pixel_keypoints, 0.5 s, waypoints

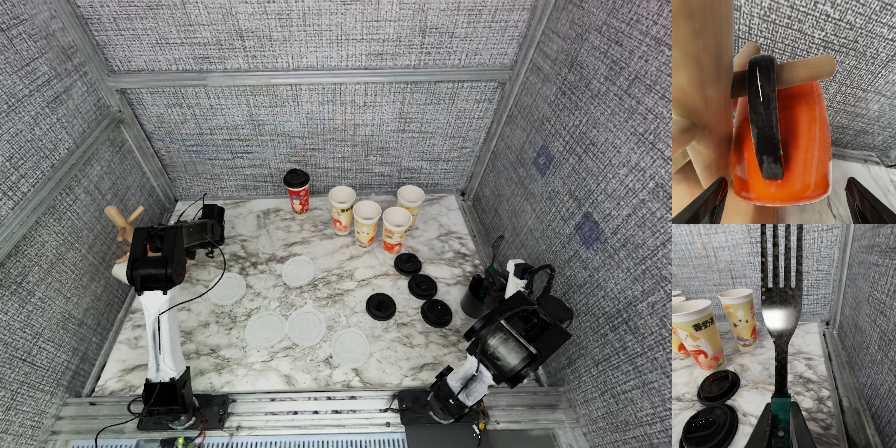R 408 129 834, -15 -67 73, 99 -7 13, 12. L -538 69 1013, -95 16 27, -3 -90 43, 85. Camera 874, -2 -66 -75

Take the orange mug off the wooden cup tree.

R675648524646589520654586518 L361525507334510508326559503
